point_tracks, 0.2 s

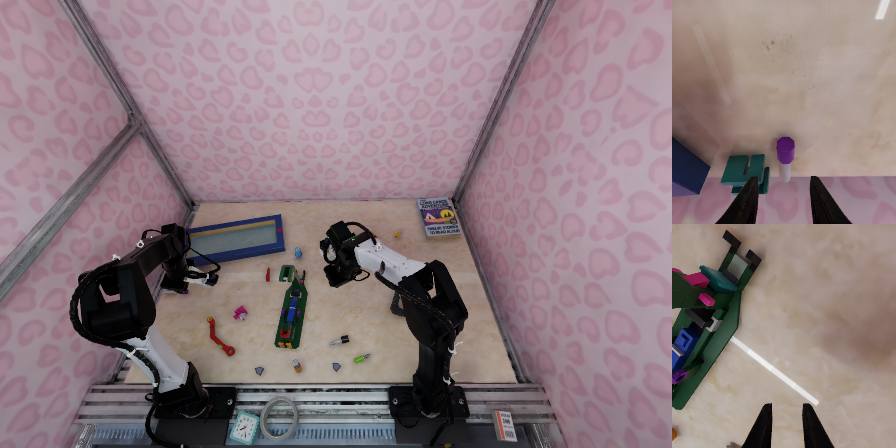R -4 183 896, -30 55 78, 81 -29 51, 22. L -507 202 926, -26 61 75, -2 77 -64, 38. Camera 884, -2 -64 -77
0: (347.3, 265.1, 0.802)
1: (329.3, 284.0, 0.885)
2: (340.0, 278.8, 0.907)
10: (176.3, 267.4, 0.837)
11: (178.9, 293.6, 0.908)
12: (185.4, 277.6, 0.945)

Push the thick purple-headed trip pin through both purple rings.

10: (177.4, 269.5, 0.848)
11: (179.5, 295.2, 0.919)
12: (185.9, 279.8, 0.955)
